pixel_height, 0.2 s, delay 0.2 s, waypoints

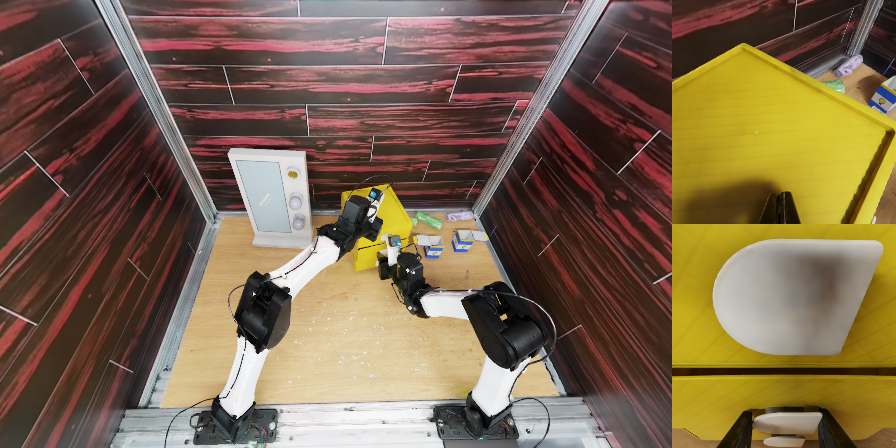R 171 765 537, -25 35 91, 97 0 26, 37. L 129 650 591, 52 47 72, 81 0 -59, 0. Camera 882, 1 75 66, 100 -1 0

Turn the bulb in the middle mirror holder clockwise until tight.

R382251113498500500492 L374223216496499503500
